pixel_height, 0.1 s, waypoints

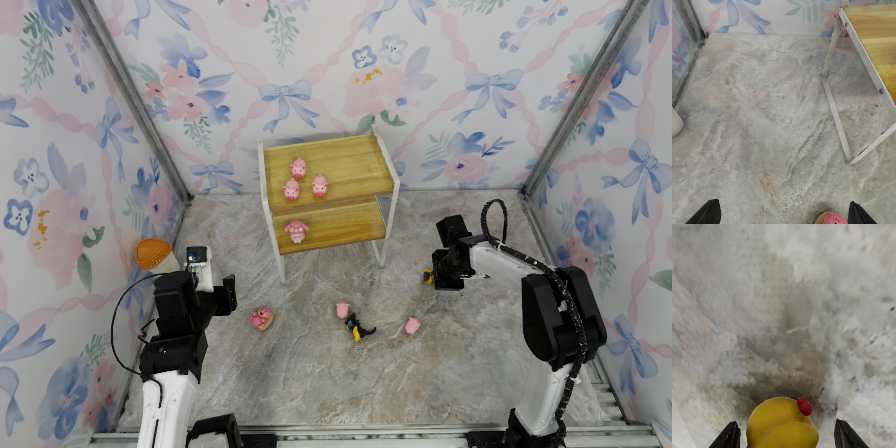R 271 880 488, -6 96 26, -3 26 -96, 50. L -274 689 380, -3 52 85, 100 1 2, 69. Camera 907, -1 79 61, 100 2 0

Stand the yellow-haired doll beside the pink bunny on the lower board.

R439276027501499500495 L216280219500500500501
